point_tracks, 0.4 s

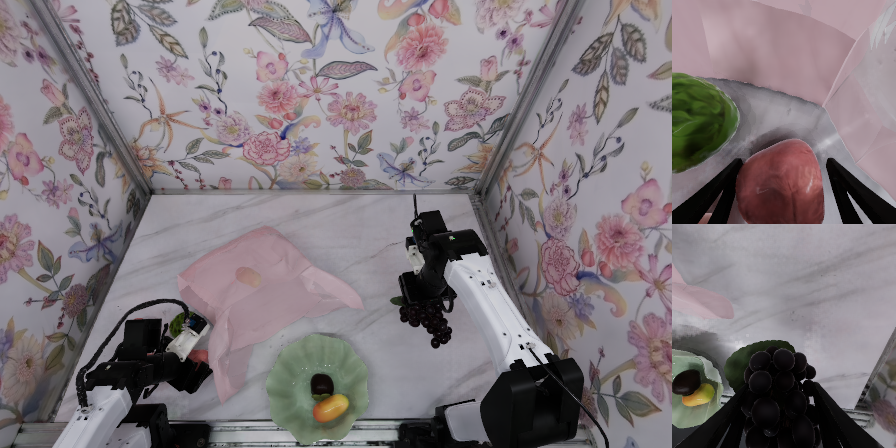R 188 165 794, -2 52 85, 98 -15 11, 61. L -331 322 843, 25 23 94, 86 38 -32, 86. Camera 884, 1 -64 -77
0: (433.9, 277.0, 0.692)
1: (402.6, 301.2, 0.790)
2: (437.4, 294.9, 0.799)
10: (160.0, 367.8, 0.730)
11: (213.2, 371.6, 0.826)
12: (180.2, 348.9, 0.860)

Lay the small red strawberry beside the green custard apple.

0: (433.9, 277.0, 0.692)
1: (404.8, 300.8, 0.790)
2: (435.3, 295.3, 0.798)
10: (159.3, 367.0, 0.729)
11: (212.7, 370.9, 0.825)
12: (179.4, 348.0, 0.859)
